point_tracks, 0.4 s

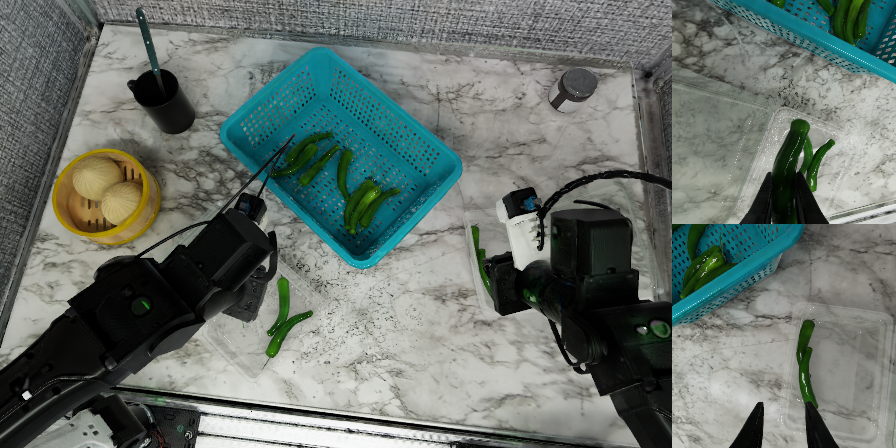R 232 56 614, -16 -18 97, 97 -22 11, 28. L -127 72 615, 15 -4 99, 93 33 -13, 15. Camera 756, 0 -29 -96
0: (552.8, 291.2, 0.497)
1: (482.9, 267.0, 0.611)
2: (514.1, 259.2, 0.616)
10: (210.3, 290.2, 0.496)
11: (258.7, 278.4, 0.613)
12: (236.2, 269.8, 0.617)

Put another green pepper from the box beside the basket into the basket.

0: (559.1, 299.8, 0.544)
1: (491.4, 283.9, 0.658)
2: (519.4, 272.5, 0.665)
10: (216.2, 248.3, 0.492)
11: (259.9, 242.8, 0.610)
12: (238.7, 235.1, 0.613)
